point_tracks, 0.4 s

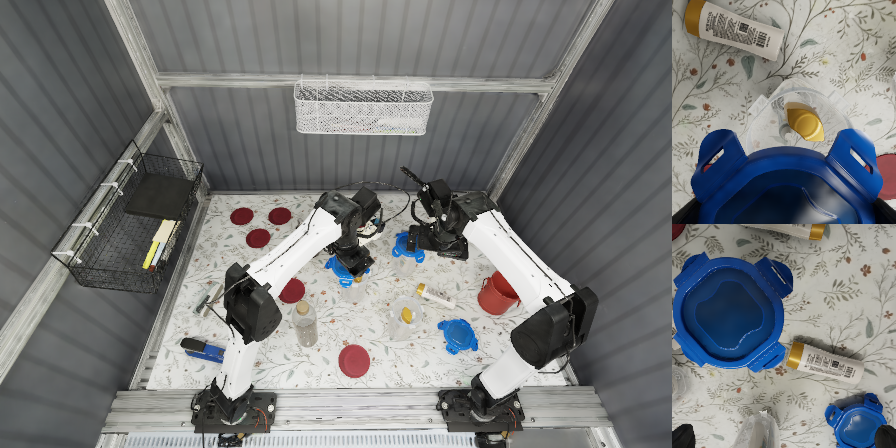R 255 70 817, 5 39 92, 98 16 -12, 94. L 36 100 815, 12 53 84, 62 62 -48, 87. Camera 893, 1 -63 -78
0: (443.6, 234.0, 0.707)
1: (409.7, 246.8, 0.824)
2: (453.4, 253.9, 0.810)
10: (345.4, 239.5, 0.715)
11: (362.9, 275.6, 0.790)
12: (337.1, 248.6, 0.841)

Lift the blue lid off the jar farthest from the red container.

0: (421.4, 219.8, 0.737)
1: (394.7, 230.0, 0.861)
2: (436.0, 242.2, 0.836)
10: (288.2, 244.5, 0.709)
11: (312.9, 274.1, 0.796)
12: (287.8, 250.0, 0.836)
